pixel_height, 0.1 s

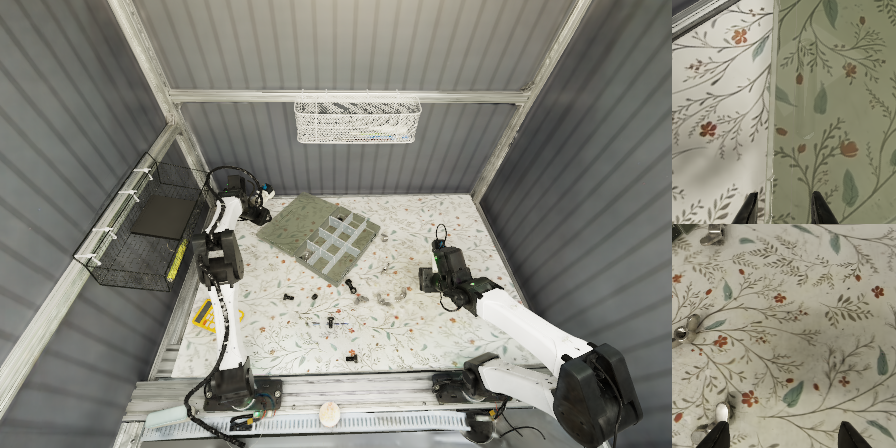R 298 764 421, -2 77 63, 100 0 4, 58. L -269 811 698, 32 83 45, 84 -2 -55, 29. Camera 880, 0 77 63, 100 0 0

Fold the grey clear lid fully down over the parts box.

R430275115 L269213072508504496499
